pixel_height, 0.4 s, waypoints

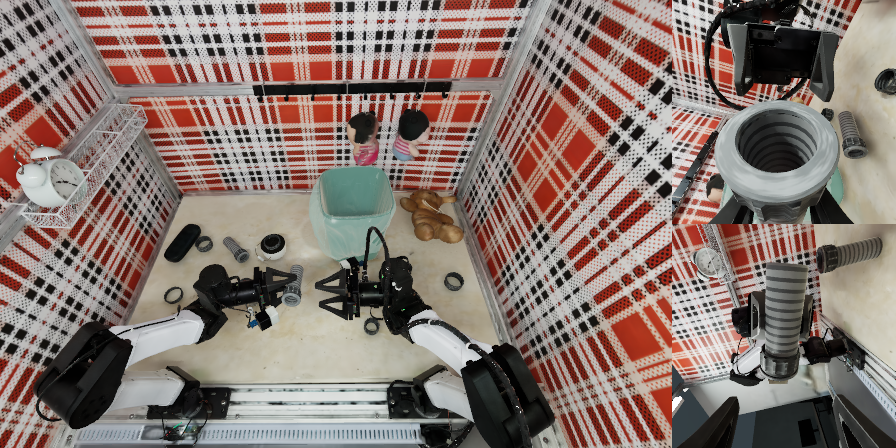R -44 675 324, -100 8 1, 7 98 -21, 72. L -121 687 363, 98 3 21, 3 96 -29, 36. Camera 890, -1 78 63, 100 2 0

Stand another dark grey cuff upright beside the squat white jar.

R316295227503496505500 L291283215511504500464
